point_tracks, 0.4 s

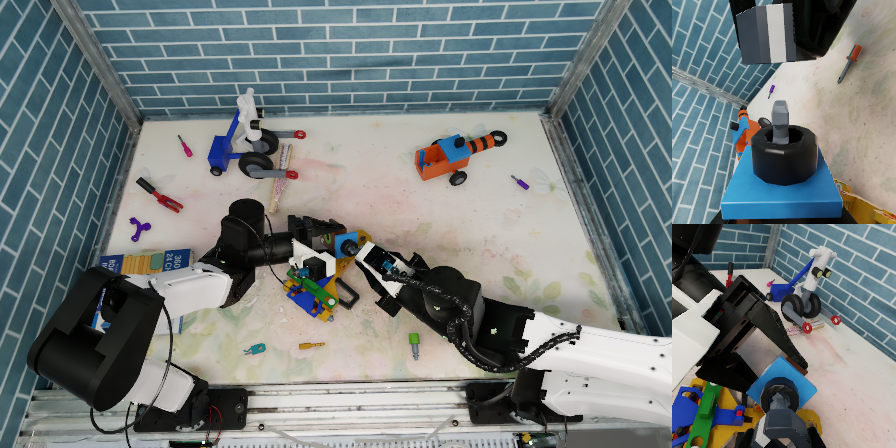R 54 61 707, -66 -45 60, 62 -78 9, 28. L 4 31 779, 94 -11 31, -1 93 36, 48. Camera 833, -1 -51 -86
0: (422.4, 298.8, 0.635)
1: (358.8, 270.5, 0.705)
2: (375.9, 248.6, 0.709)
10: (275.1, 248.6, 0.741)
11: (337.8, 256.6, 0.791)
12: (338.2, 223.6, 0.767)

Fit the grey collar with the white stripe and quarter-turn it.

0: (415.5, 296.4, 0.646)
1: (355.4, 263.7, 0.713)
2: (367.8, 248.1, 0.715)
10: (275.1, 248.6, 0.741)
11: (337.8, 253.2, 0.789)
12: (338.2, 227.0, 0.769)
